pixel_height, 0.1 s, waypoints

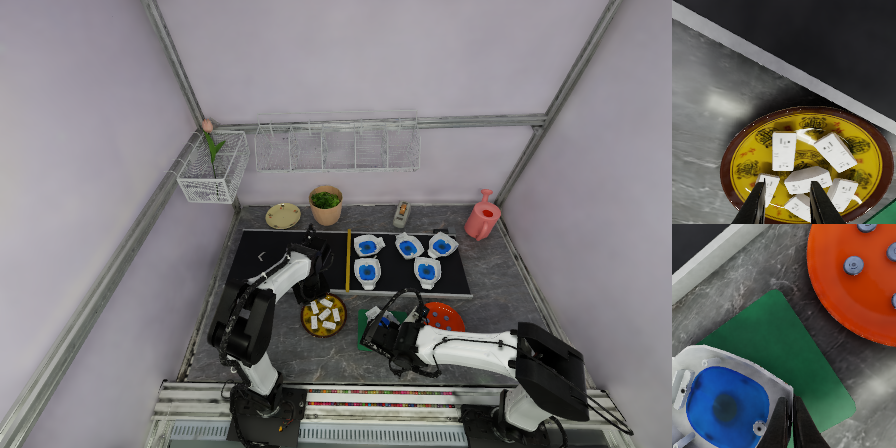R 165 841 278, 17 85 51, 79 19 -58, 5. L -97 828 385, 0 100 -1, 91 1 40, 28. Camera 894, -2 76 65, 100 3 0

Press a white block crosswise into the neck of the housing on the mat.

R399335053500499502495 L313300066499501500499
